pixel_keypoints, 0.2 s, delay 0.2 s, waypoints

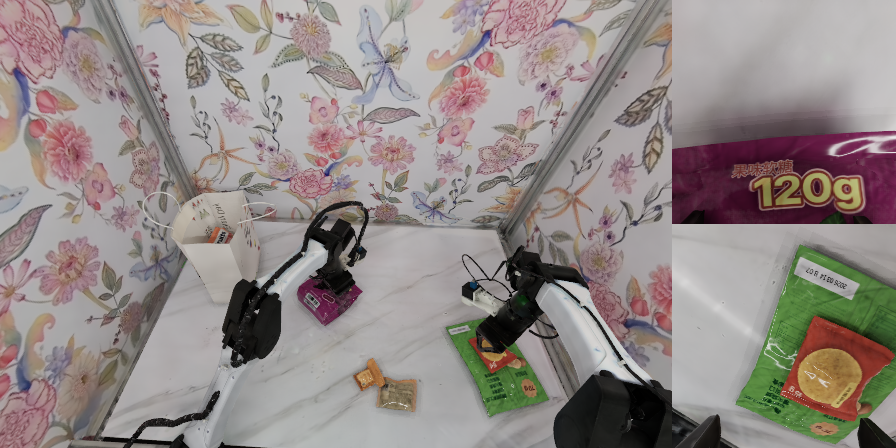R 369 270 717, -10 70 71, 80 -37 48, 77. L 4 182 915, 16 58 80, 62 58 -54, 71. Camera 834, 0 -69 -72

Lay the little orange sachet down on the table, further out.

R659629502625689487633647507 L495565510510606511493580505
